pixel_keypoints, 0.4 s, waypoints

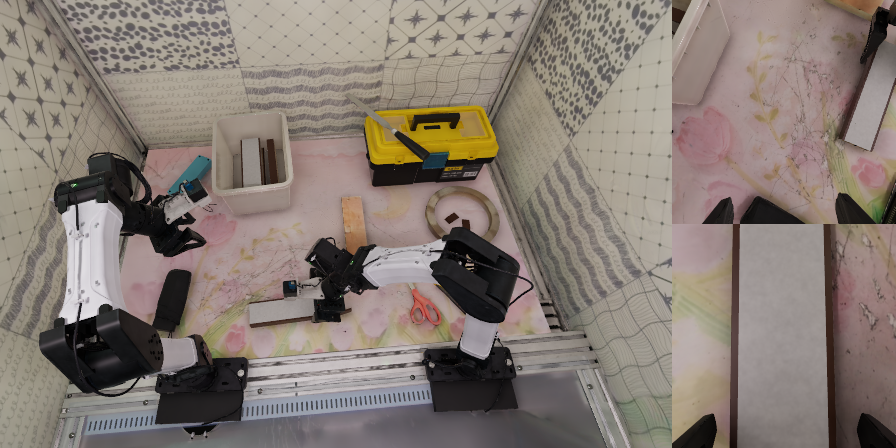R -54 198 920, -48 51 71, -13 -84 52, 85. L -302 16 782, 45 20 87, 53 73 -43, 61. Camera 920, 0 -52 -85

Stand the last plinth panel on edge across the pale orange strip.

R500595511479655509474591512 L308494500365530502353492498
